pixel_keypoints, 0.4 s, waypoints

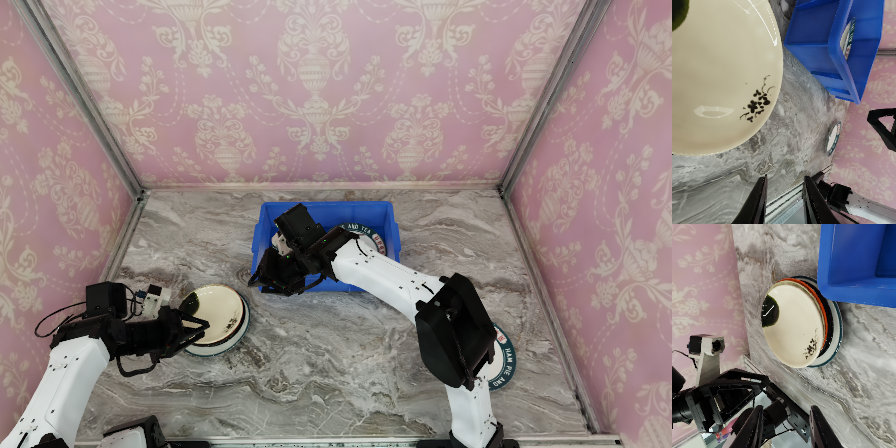R -163 129 818, -74 43 53, 68 48 56, 34. L -281 219 803, 68 8 73, 54 -73 -42, 27. Camera 887, -1 -63 -78

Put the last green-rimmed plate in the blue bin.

R523570494472571514489593511 L376662490436644487423667490
